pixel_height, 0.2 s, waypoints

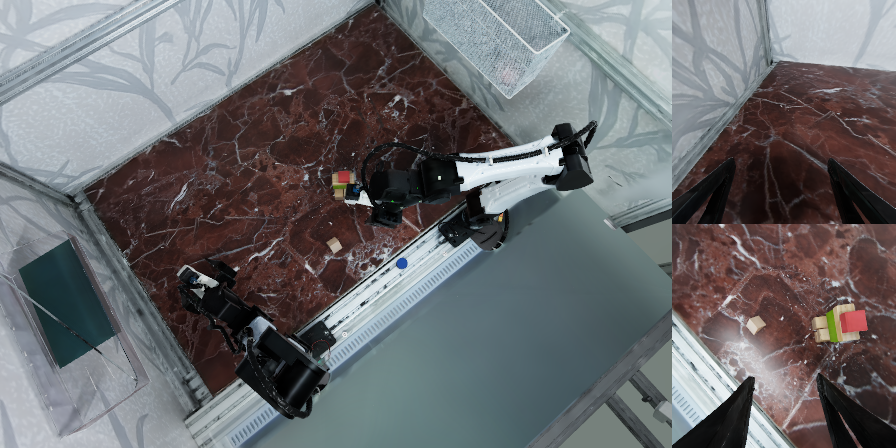R 84 926 290, -49 87 2, 8 3 100, 61. L -359 994 131, -74 40 54, 59 0 81, 92. Camera 1064, 0 96 26, 100 0 0

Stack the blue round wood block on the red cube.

R382220125498512494501 L197277070
